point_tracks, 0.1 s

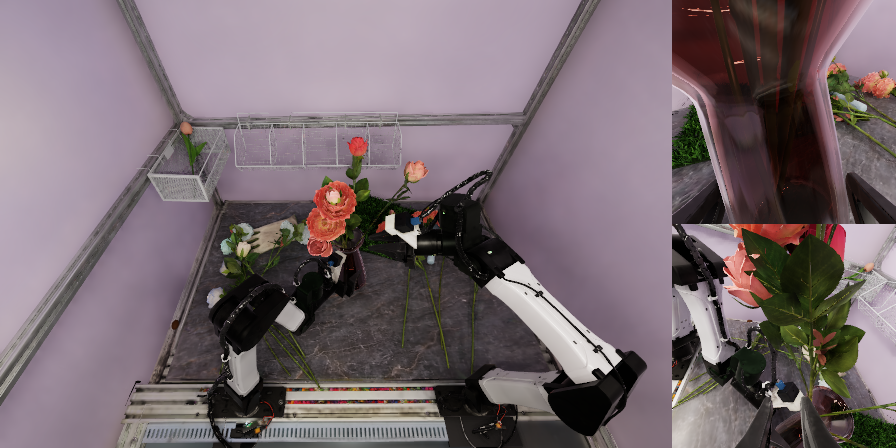R 88 44 630, -95 4 32, 11 -89 44, 23. L 37 136 899, 62 -50 60, 78 46 -42, 86. Camera 878, -1 -65 -76
0: (430.1, 242.4, 0.592)
1: (374.0, 252.0, 0.621)
2: (374.9, 234.7, 0.639)
10: (323.4, 289.7, 0.827)
11: (360.7, 274.6, 0.877)
12: (334.6, 257.4, 0.921)

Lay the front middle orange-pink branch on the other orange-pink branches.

0: (431.3, 239.6, 0.585)
1: (374.5, 251.3, 0.594)
2: (373.6, 232.1, 0.608)
10: (322.7, 289.8, 0.818)
11: (355.8, 269.4, 0.867)
12: (339.7, 258.4, 0.894)
